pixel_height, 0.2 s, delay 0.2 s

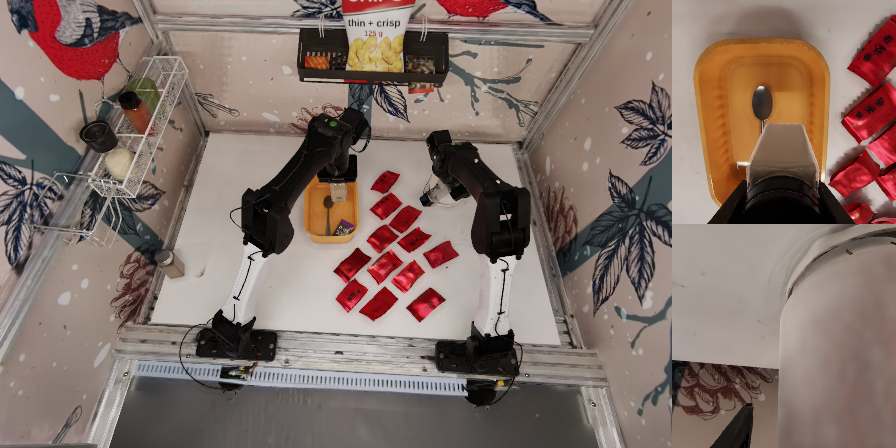R 384 877 638, 57 79 20, -32 -1 95, 36. L 6 802 613, 3 97 23, 100 -3 0, 41. Camera 974, 0 86 51, 100 0 0

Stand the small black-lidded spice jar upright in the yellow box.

R464189097500500500501 L341196103497497504459
